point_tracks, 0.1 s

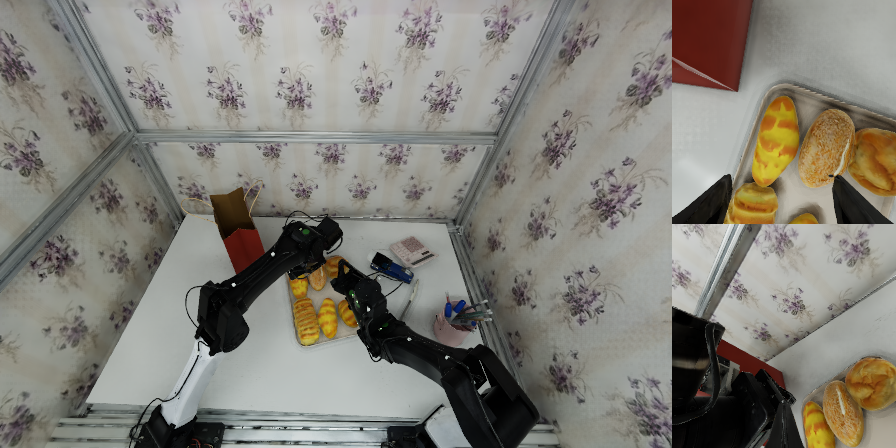R 19 110 800, -32 -62 72, 63 43 65, 0. L -109 127 891, -26 30 92, 84 -40 37, 65. Camera 873, 1 -68 -73
0: (359.3, 298.1, 0.713)
1: (340.7, 262.3, 0.793)
2: (345.1, 264.7, 0.806)
10: (307.1, 257.5, 0.781)
11: (312.8, 259.1, 0.907)
12: (288.3, 271.5, 0.875)

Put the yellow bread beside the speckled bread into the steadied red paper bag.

0: (359.2, 298.4, 0.714)
1: (340.7, 262.5, 0.794)
2: (345.1, 265.0, 0.807)
10: (308.6, 261.9, 0.803)
11: (312.9, 264.8, 0.928)
12: (289.5, 278.0, 0.892)
